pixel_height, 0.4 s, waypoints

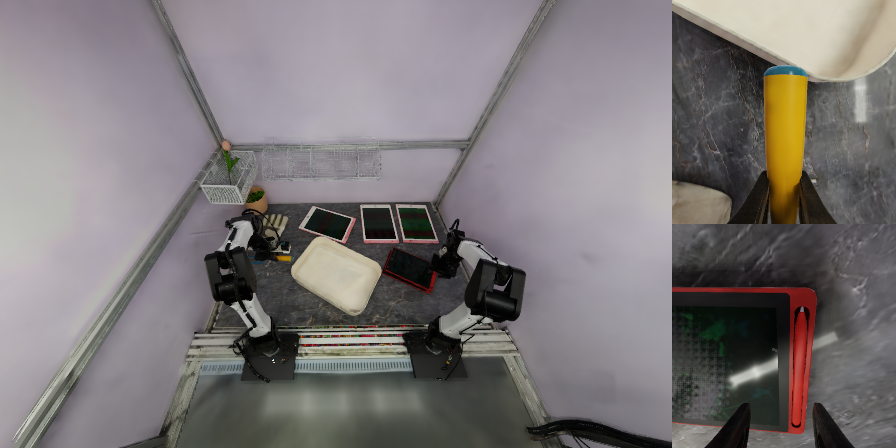R 442 826 380, -7 100 3, 88 8 -48, 44. L -269 771 429, 35 94 0, -6 2 -100, 17. Camera 879, 0 78 63, 100 0 0

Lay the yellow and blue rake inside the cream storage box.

R434273053500500500501 L313264128495532499483
